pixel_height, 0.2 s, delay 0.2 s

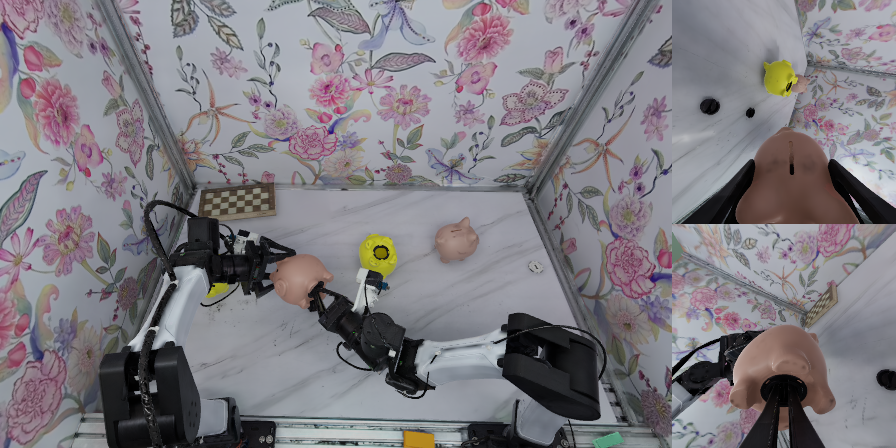R -47 682 379, -66 1 75, 32 91 27, 8. L -121 677 440, 86 41 31, 33 -90 30, 76. Camera 884, -1 77 64, 100 1 0

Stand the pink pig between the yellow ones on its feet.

R340297201481502500499 L284257201510498512459
